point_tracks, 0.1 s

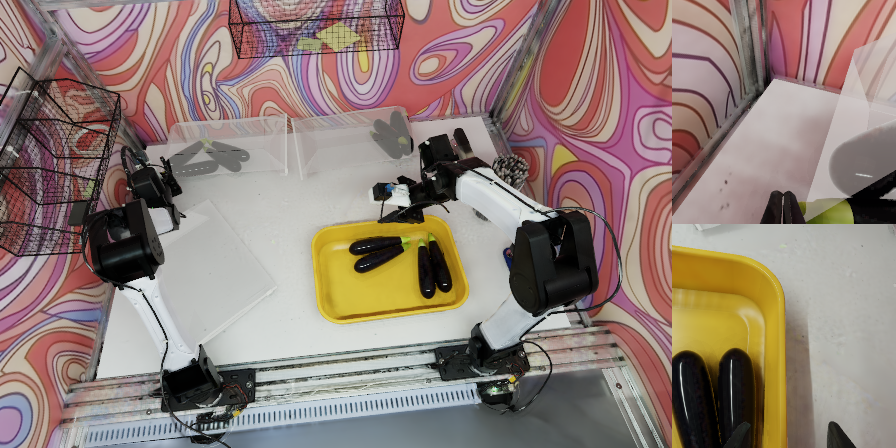R 110 -30 858, -71 30 64, -11 -94 31, 43. L -512 -136 1031, -42 -54 73, 89 -41 21, 0. Camera 865, -3 -50 -86
0: (425.8, 193.9, 0.781)
1: (384.1, 224.0, 0.848)
2: (380.1, 199.3, 0.868)
10: (160.2, 196.9, 0.944)
11: (160.8, 175.1, 1.034)
12: (153.9, 177.8, 1.029)

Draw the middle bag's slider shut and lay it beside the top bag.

0: (409.7, 193.8, 0.786)
1: (365.2, 214.2, 0.858)
2: (367.8, 189.4, 0.876)
10: (158.2, 199.7, 0.945)
11: (159.9, 176.7, 1.034)
12: (152.9, 179.2, 1.030)
